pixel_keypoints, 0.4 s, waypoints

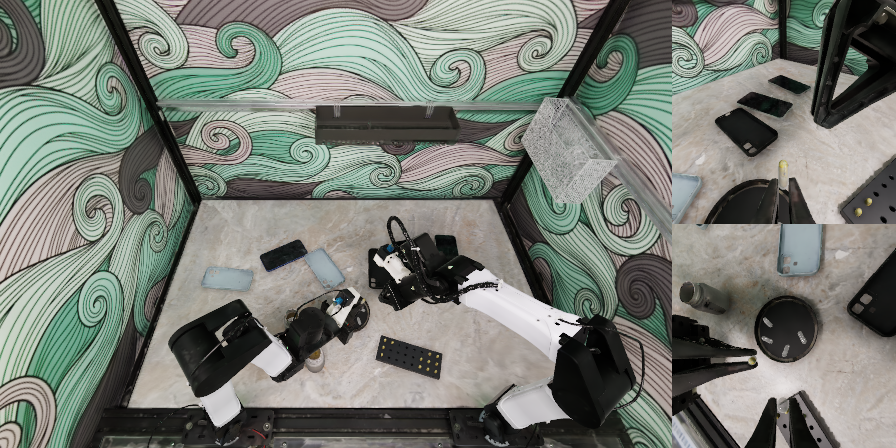R 121 183 838, -52 38 76, 75 -22 62, 10. L 59 210 858, 74 -35 57, 65 59 -48, 10. Camera 908, 0 -64 -77

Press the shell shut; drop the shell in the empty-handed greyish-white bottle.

R573572518534602493538596492 L487659500526626502520617498
